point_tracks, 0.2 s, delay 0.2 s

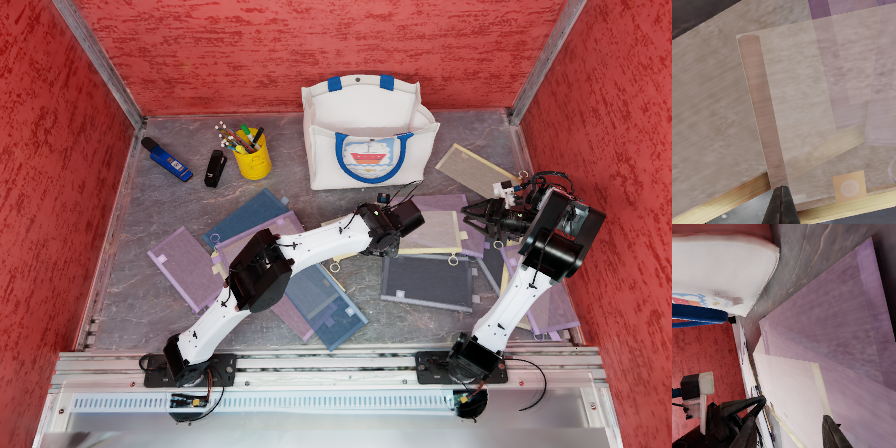R 336 -22 1051, -83 -14 55, 38 57 73, 39. L 102 52 1042, 7 14 99, 99 14 -9, 0. Camera 982, -1 -47 -88
0: (517.4, 222.1, 0.985)
1: (465.7, 208.5, 1.029)
2: (469.1, 222.0, 1.072)
10: (378.0, 239.6, 0.924)
11: (380.2, 244.9, 1.041)
12: (372.4, 243.7, 1.043)

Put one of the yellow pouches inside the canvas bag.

0: (517.2, 222.4, 0.987)
1: (465.5, 208.8, 1.030)
2: (468.9, 222.6, 1.074)
10: (378.5, 241.9, 0.929)
11: (380.5, 246.8, 1.047)
12: (372.7, 245.7, 1.048)
